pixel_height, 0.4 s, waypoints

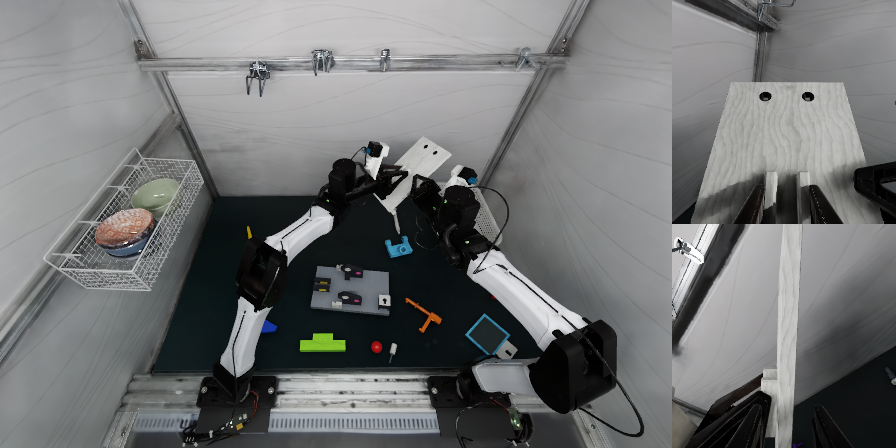R 224 495 563, -15 6 99, 65 76 5, 31. L 177 497 609, 92 -11 37, 35 -17 -92, 30. Camera 862, -1 76 65, 100 1 0

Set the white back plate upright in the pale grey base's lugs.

R420173385506500503501 L401172365500500500470
